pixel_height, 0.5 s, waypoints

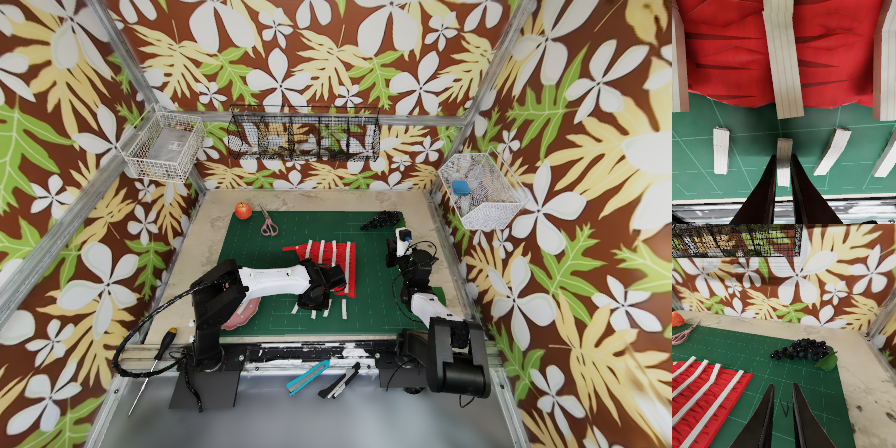R 214 724 468, -25 21 94, 97 0 26, 20. L -57 859 276, -2 100 0, 100 2 -8, 12. Camera 880, 2 80 60, 100 -2 0

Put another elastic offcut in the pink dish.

R391241156500500500499 L293300077501501498488
